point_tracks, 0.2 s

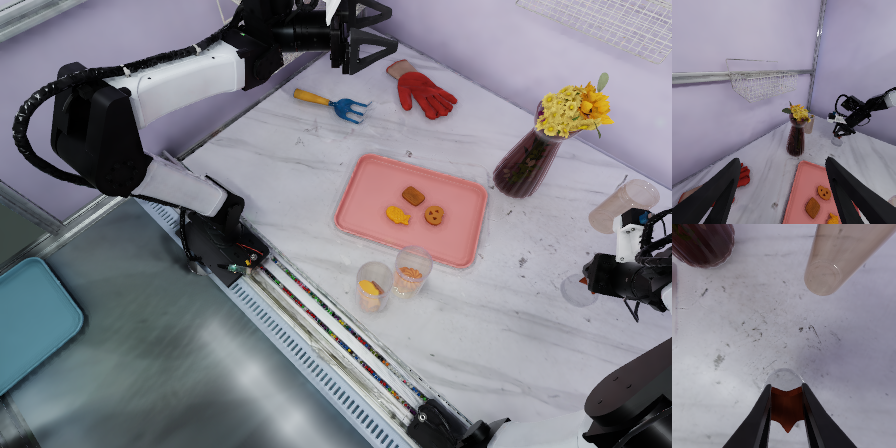R 485 88 677, 13 -1 99, 97 19 -12, 31. L 79 -309 581, 100 -2 1, 2 87 -48, 83. Camera 716, -2 -47 -88
0: (643.3, 282.6, 0.558)
1: (583.2, 268.9, 0.680)
2: (612.2, 274.4, 0.674)
10: (310.1, 31.2, 0.580)
11: (388.6, 50.7, 0.556)
12: (382.8, 10.6, 0.606)

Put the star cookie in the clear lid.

0: (636.2, 285.7, 0.571)
1: (578.5, 273.0, 0.693)
2: (604.0, 278.2, 0.688)
10: (310.1, 31.3, 0.580)
11: (388.6, 51.0, 0.556)
12: (382.8, 10.4, 0.606)
